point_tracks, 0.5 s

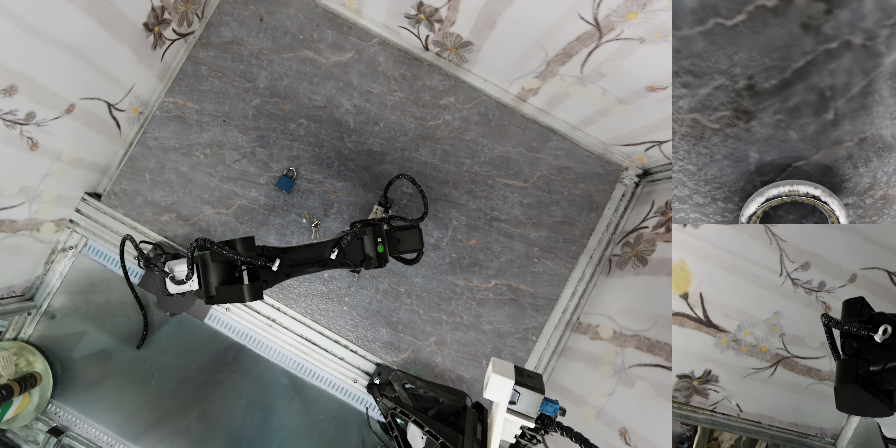R 65 180 392, -75 -63 19, 38 -18 91, 44. L 76 55 896, 6 9 99, 92 37 -9, 31. Camera 920, 1 -5 -100
0: (492.2, 482.1, 0.369)
1: (390.1, 414.9, 0.363)
2: (403.9, 378.4, 0.421)
10: (368.9, 245.2, 0.777)
11: (377.4, 251.0, 0.894)
12: (357.6, 242.9, 0.898)

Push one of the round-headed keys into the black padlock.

0: (491.9, 482.2, 0.370)
1: (389.8, 415.2, 0.363)
2: (403.8, 378.3, 0.421)
10: (364.6, 244.7, 0.784)
11: (367.4, 247.7, 0.903)
12: (352.5, 241.5, 0.904)
